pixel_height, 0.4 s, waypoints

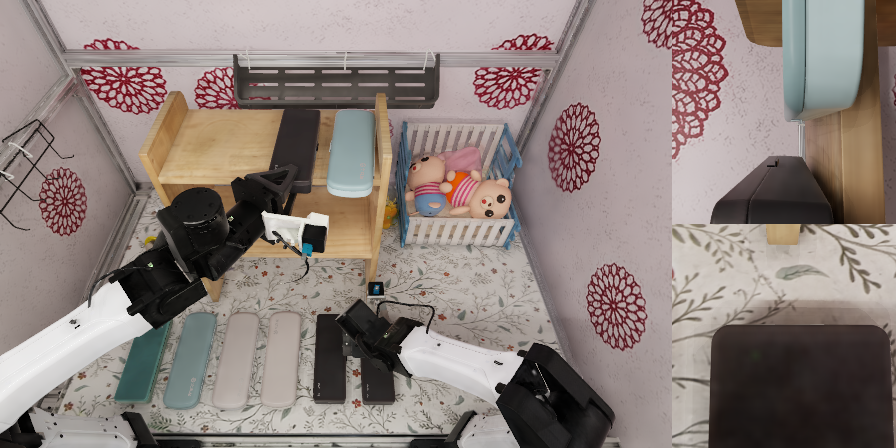R 80 823 362, 0 85 52, 100 -1 0, 91. L -74 431 444, 54 2 84, -2 100 -1, 27. Camera 883, 0 77 64, 100 0 0

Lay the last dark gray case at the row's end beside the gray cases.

R382325125501502500501 L279174497501500499473
